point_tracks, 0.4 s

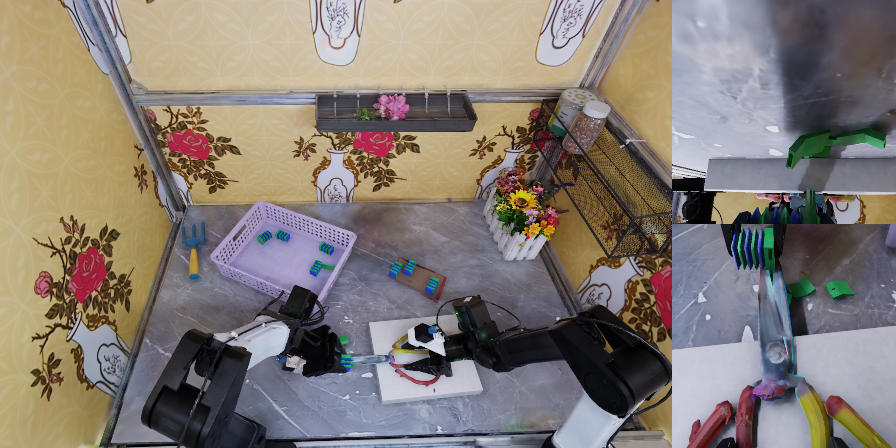R 171 312 888, -87 31 39, 3 -74 67, 45. L 13 319 867, 67 52 52, 4 -74 68, 31. Camera 910, 0 -67 -74
0: (459.1, 347.0, 0.842)
1: (409.9, 370.4, 0.867)
2: (407.2, 343.5, 0.910)
10: (304.2, 344.2, 0.804)
11: (342.1, 351.9, 0.885)
12: (341.4, 373.9, 0.850)

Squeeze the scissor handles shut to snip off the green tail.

0: (459.3, 347.0, 0.842)
1: (409.7, 367.4, 0.871)
2: (407.6, 346.1, 0.906)
10: (304.5, 343.6, 0.803)
11: (343.0, 352.2, 0.881)
12: (342.2, 372.2, 0.850)
